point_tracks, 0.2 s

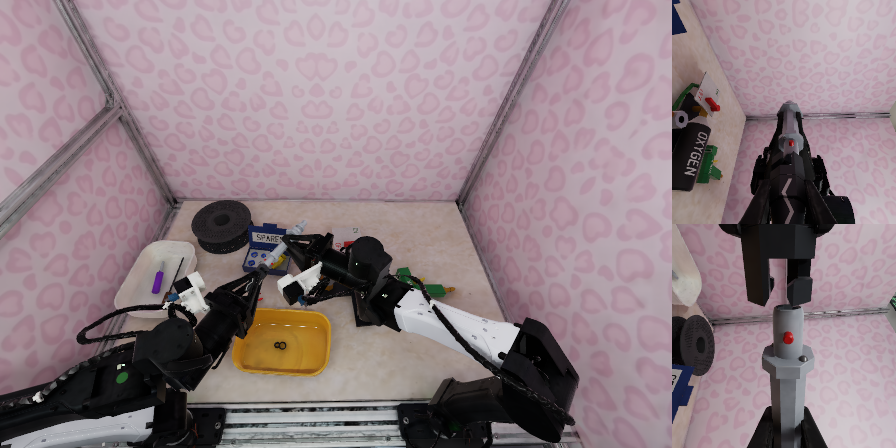R -101 40 623, -89 -39 24, 10 -68 -73, 17. L -154 108 556, 41 -63 66, 12 -68 -72, 22. Camera 828, 3 -66 -75
0: (338.5, 266.7, 0.594)
1: (288.6, 248.0, 0.637)
2: (288.3, 237.1, 0.610)
10: (211.6, 336.5, 0.477)
11: (254.2, 274.7, 0.541)
12: (256.1, 286.7, 0.572)

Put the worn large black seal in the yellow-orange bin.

0: (340.2, 265.3, 0.597)
1: (291.3, 243.8, 0.636)
2: (291.1, 237.8, 0.622)
10: (211.0, 336.5, 0.476)
11: (254.3, 277.7, 0.547)
12: (255.3, 283.3, 0.562)
